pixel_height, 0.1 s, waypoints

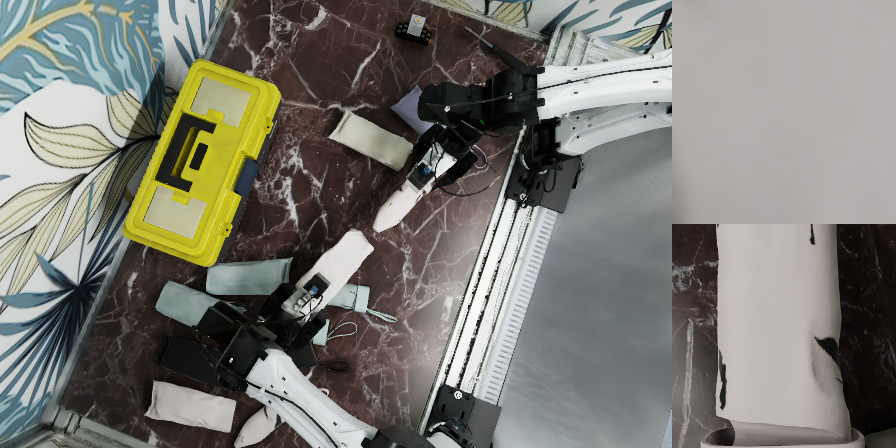R 170 817 186, -36 83 -42, -73 3 69, 52. L -51 828 -46, 41 80 44, 75 -3 -66, 59. Camera 909, 0 99 11, 100 0 0

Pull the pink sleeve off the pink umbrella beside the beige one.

R422196087501527501459 L295297092502475500460
